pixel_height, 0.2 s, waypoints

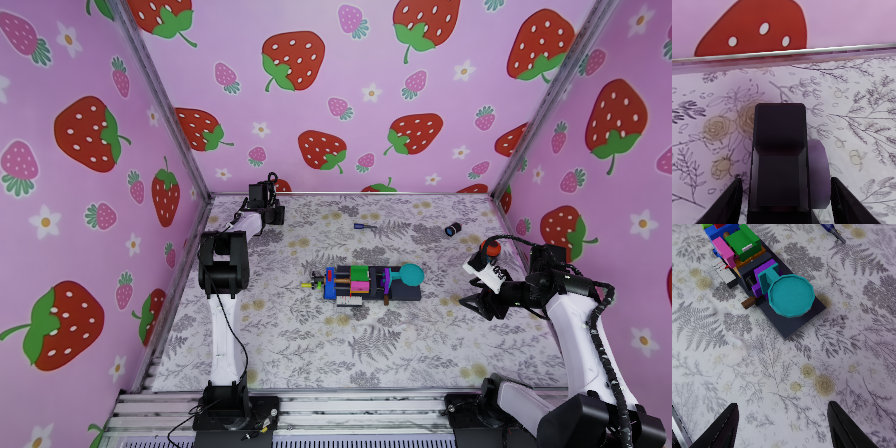R 335 701 357, -52 74 41, 63 1 78, 63. L -230 840 746, 6 71 70, 100 1 -9, 61. Camera 883, 0 77 64, 100 0 0

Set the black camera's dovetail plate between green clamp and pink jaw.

R470293182500500500501 L274213045501501500499
